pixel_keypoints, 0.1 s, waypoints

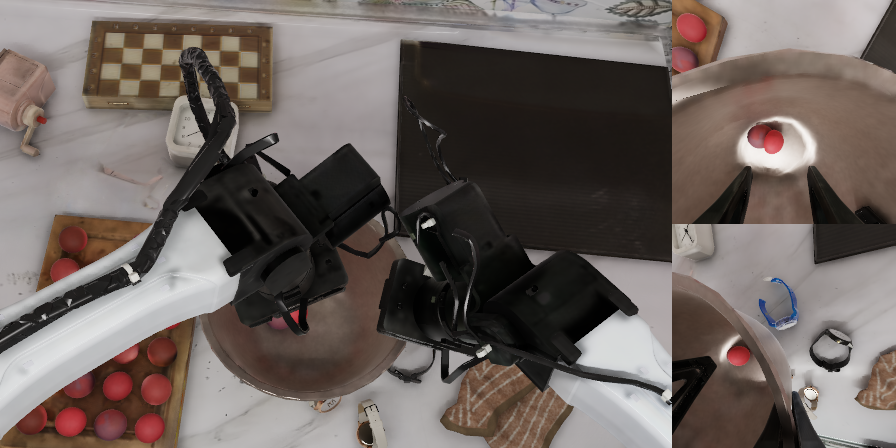R 63 84 746, -34 11 93, 91 30 30, 8. L -43 61 754, 4 23 97, 92 -38 5, 48. Camera 863, 8 -42 -90

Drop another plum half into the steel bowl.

R624625500555622501573631498 L423556462477567468407610469
